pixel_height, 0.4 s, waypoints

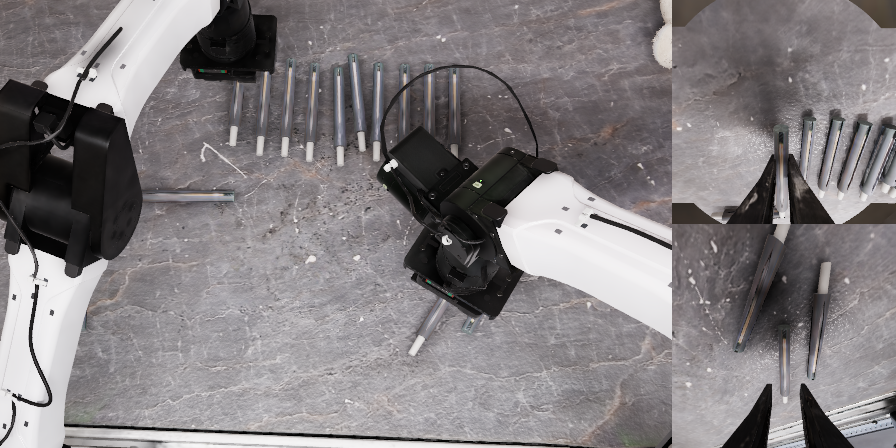R 126 785 206, 1 100 -1, 84 -1 -54, 29. L -115 803 471, 0 100 8, 100 0 -4, 13. Camera 838, 0 94 33, 100 0 0

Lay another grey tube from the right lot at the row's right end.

R452284029501500501501 L240083020501499500487
